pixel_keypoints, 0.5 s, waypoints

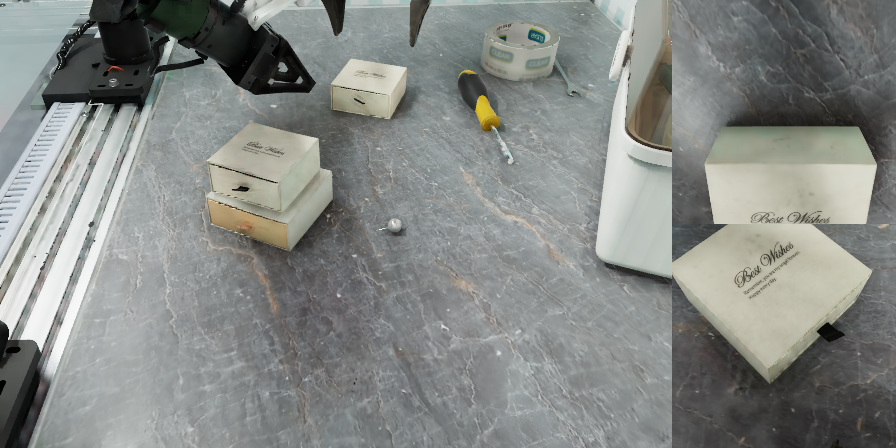R -48 -174 722, 68 27 68, 46 57 -69, 28. L 49 -245 763, -1 77 64, 94 23 -26, 91. Camera 388, -1 -77 -64

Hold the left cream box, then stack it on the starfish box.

R373219517450277513466302508 L544100500583220499496201501
